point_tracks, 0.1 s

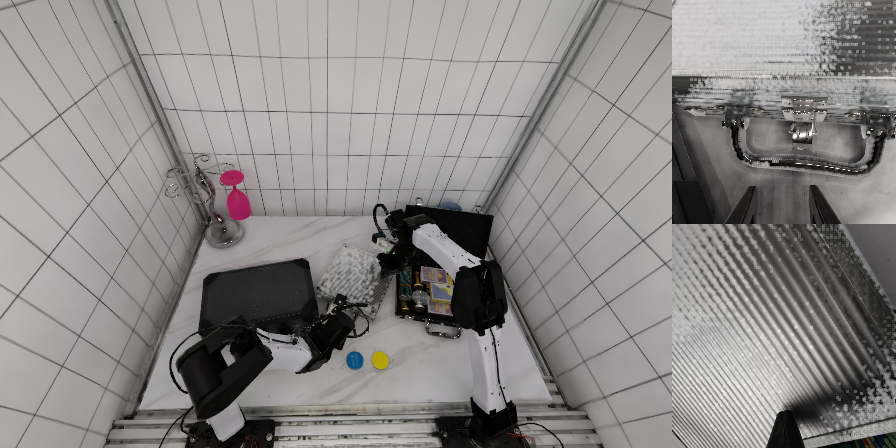R 156 168 940, -31 68 66, 85 -11 52, 0. L -8 299 884, 16 -7 98, 93 34 -13, 32. Camera 877, 2 -68 -73
0: (400.5, 252.7, 0.861)
1: (381.3, 275.9, 0.935)
2: (385.9, 274.6, 0.945)
10: (326.0, 339.1, 0.766)
11: (341.5, 324.3, 0.881)
12: (325.7, 317.8, 0.887)

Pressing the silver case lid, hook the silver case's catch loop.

0: (400.7, 258.8, 0.872)
1: (381.0, 281.3, 0.944)
2: (385.5, 280.1, 0.955)
10: (328.5, 335.0, 0.764)
11: (346.4, 318.6, 0.875)
12: (330.3, 311.9, 0.884)
